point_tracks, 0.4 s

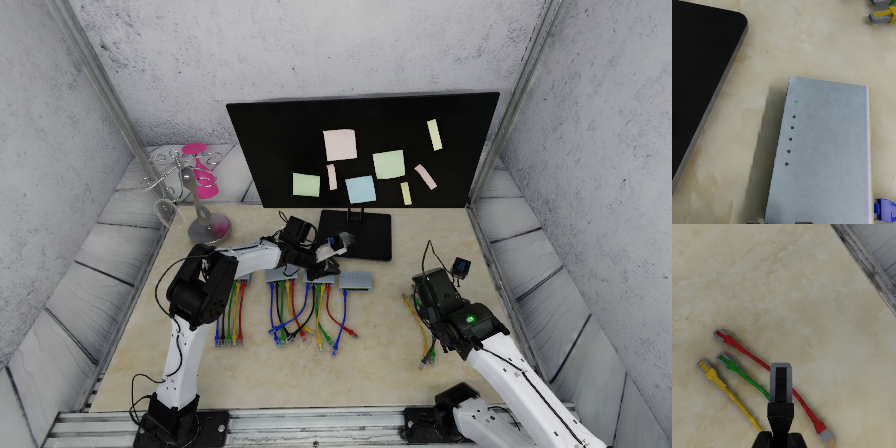R 262 185 763, 33 1 95, 90 31 -31, 6. L -1 136 983, 77 34 54, 15 72 -67, 14. Camera 877, -1 -67 -74
0: (446.0, 315.2, 0.650)
1: (440.7, 299.8, 0.767)
2: (451.5, 303.9, 0.759)
10: (303.1, 257.5, 0.918)
11: (336.5, 273.1, 0.971)
12: (334.8, 264.0, 0.994)

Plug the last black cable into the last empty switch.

0: (420.8, 317.3, 0.628)
1: (419.6, 299.0, 0.745)
2: (428.2, 302.2, 0.739)
10: (303.2, 257.5, 0.918)
11: (336.6, 273.1, 0.971)
12: (334.8, 264.0, 0.994)
